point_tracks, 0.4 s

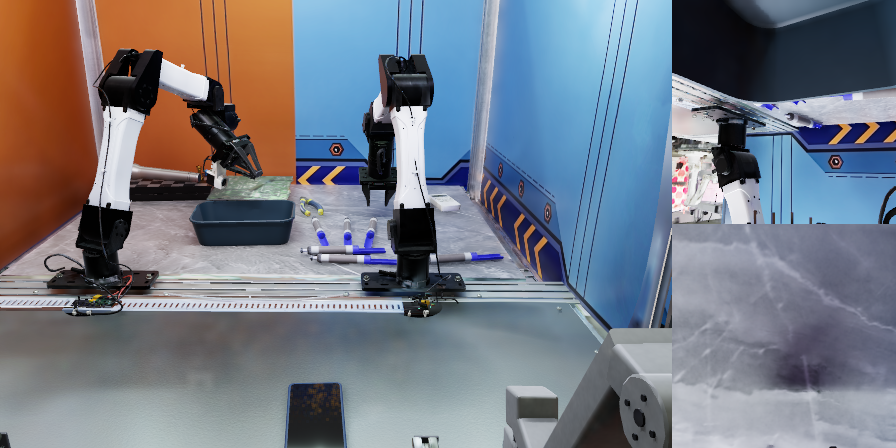R 111 -61 1459, 0 78 62, 100 0 1, 41. L -196 -124 1304, 70 71 -9, 42 -30 86, 24. Camera 491, 0 -94 -34
0: (379.8, 162.9, 1.385)
1: (366.0, 201.2, 1.459)
2: (388.8, 201.1, 1.460)
10: (220.2, 137.3, 1.315)
11: (259.1, 170.3, 1.322)
12: (249.2, 174.2, 1.285)

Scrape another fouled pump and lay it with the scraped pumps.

0: (364.1, 165.4, 1.330)
1: (350.7, 203.5, 1.410)
2: (374.6, 203.4, 1.410)
10: (220.2, 137.3, 1.315)
11: (256.5, 171.3, 1.312)
12: (251.9, 173.1, 1.295)
